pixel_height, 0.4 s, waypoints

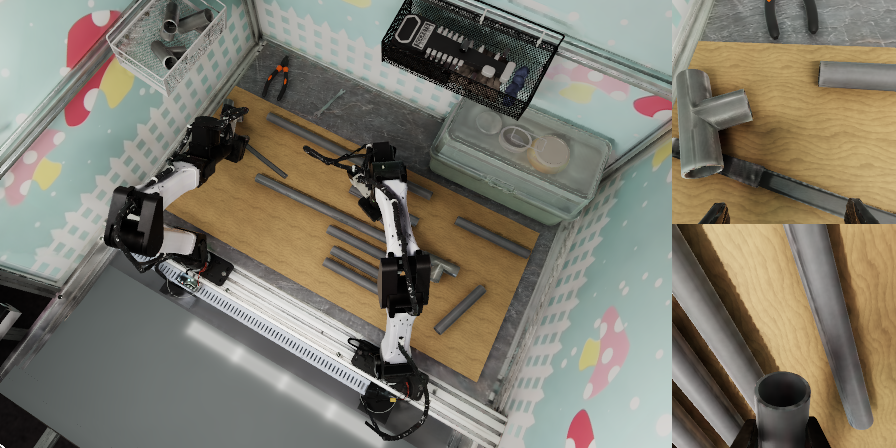R 114 1102 417, 0 100 5, 77 -3 64, 26. L -291 1120 653, 23 64 73, 93 8 -37, 56. Camera 1206, 0 95 32, 100 0 0

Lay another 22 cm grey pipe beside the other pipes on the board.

R362202095494471498474 L225120102511479491501
